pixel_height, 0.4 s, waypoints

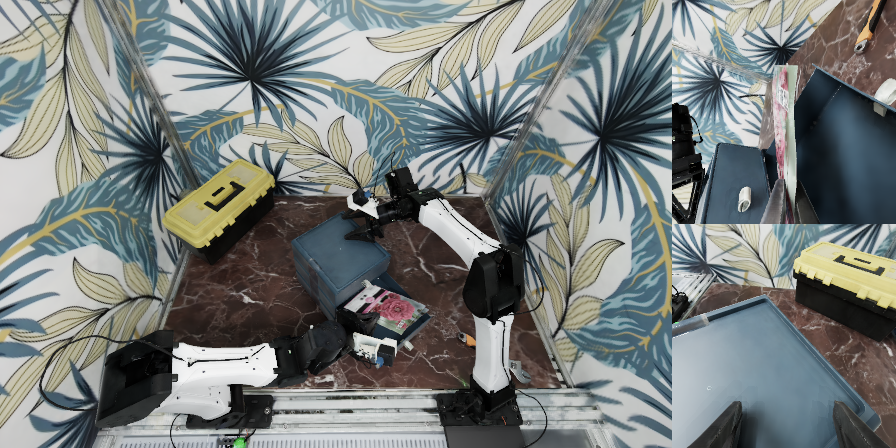R 41 658 523, -90 44 -5, -8 -5 100, 68. L 100 704 282, 75 30 59, 9 84 -54, 3. Camera 894, 1 78 63, 100 -1 0

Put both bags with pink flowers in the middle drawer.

R348231219495502495501 L373315164511509517497
